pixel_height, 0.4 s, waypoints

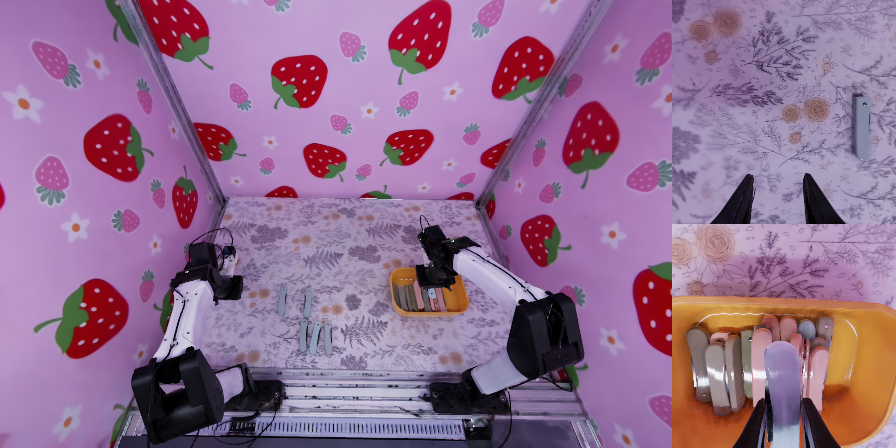R 294 787 402, 10 97 21, 99 -11 4, 24. L -312 769 368, 2 93 36, 100 -1 -2, 34. Camera 895, 0 78 63, 100 0 0

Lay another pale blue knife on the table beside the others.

R380287100496505507476 L234290126
